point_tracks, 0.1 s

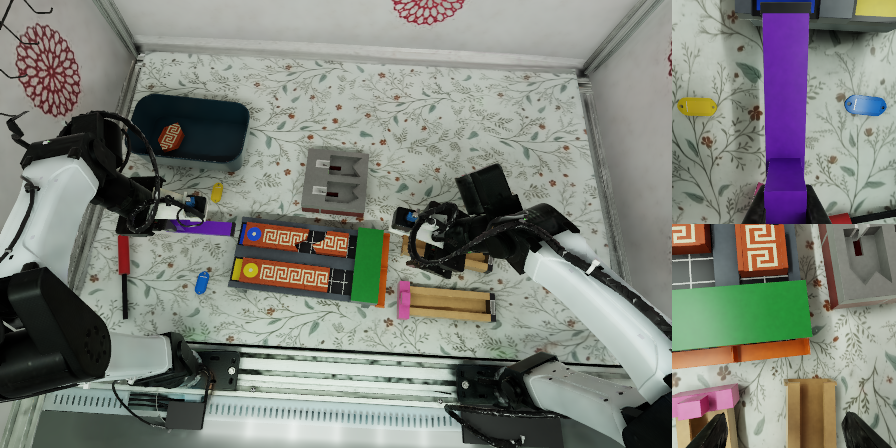R 151 36 716, -51 15 85, 22 -93 29, 75. L -310 -5 726, 20 32 93, -7 95 -31, 20. Camera 800, 2 -33 -94
0: (469.9, 235.3, 0.614)
1: (413.7, 268.3, 0.702)
2: (421.7, 219.3, 0.730)
10: (124.7, 196.9, 0.615)
11: (167.9, 231.5, 0.720)
12: (172.1, 211.3, 0.732)

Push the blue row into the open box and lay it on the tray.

0: (482.6, 234.8, 0.629)
1: (430.8, 271.8, 0.717)
2: (436.8, 224.2, 0.749)
10: (131.9, 190.8, 0.622)
11: (172.6, 224.0, 0.728)
12: (175.9, 212.2, 0.736)
